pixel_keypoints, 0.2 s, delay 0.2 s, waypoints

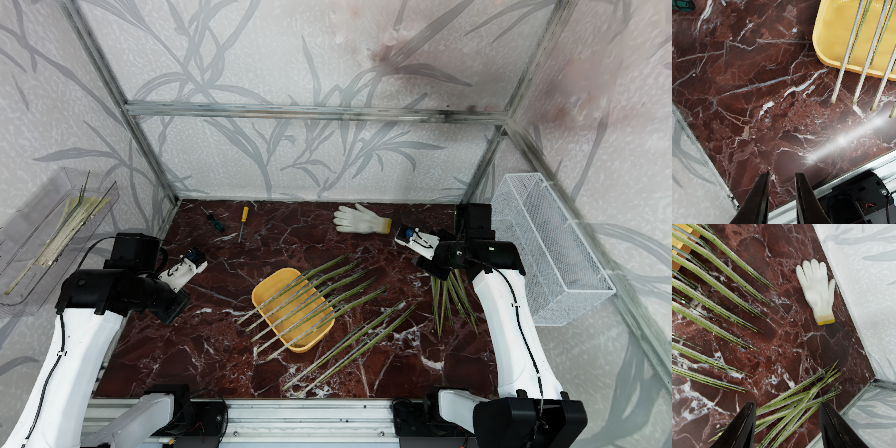R 209 73 756, -31 6 95, 44 -88 20, 44. L -350 172 696, 4 31 95, 82 53 -21, 20. Camera 895, 3 -64 -77

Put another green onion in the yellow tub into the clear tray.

R593502465543530416546486425 L367609660396638616386618630
